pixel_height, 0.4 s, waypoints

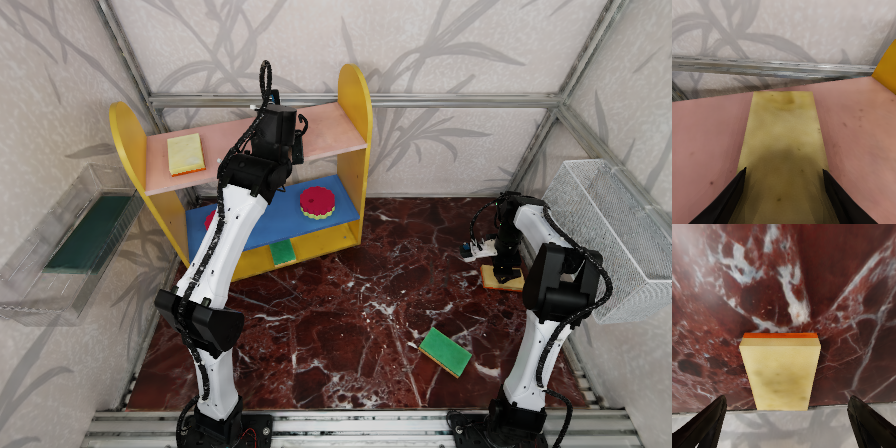R 475 816 522, 17 99 -3, 13 1 99, 93. L -131 452 627, -13 36 92, 99 1 13, 57. Camera 879, 0 77 64, 100 0 0

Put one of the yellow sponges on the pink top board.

R495268048500500500501 L279140426500500500530
